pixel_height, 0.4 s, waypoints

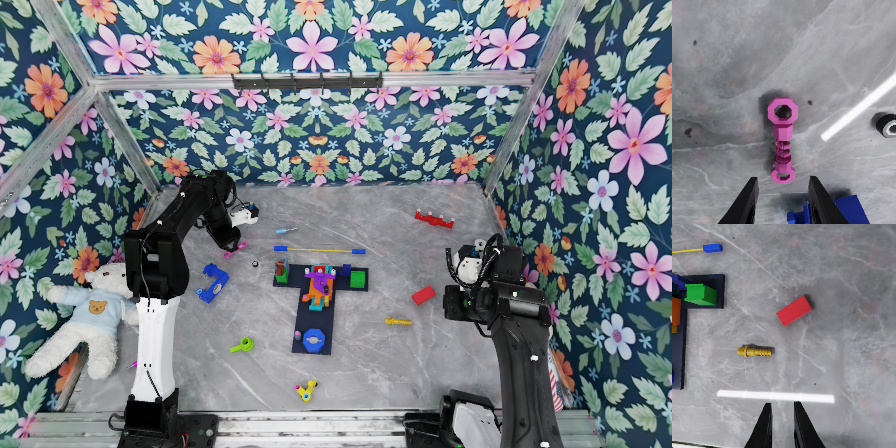R 238 704 338, -18 88 45, 98 20 0, 16. L -327 840 592, 0 100 0, 65 -1 -76, 37. Camera 883, -1 78 62, 100 1 0

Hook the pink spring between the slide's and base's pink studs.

R451303179500500500499 L231250016500500500499
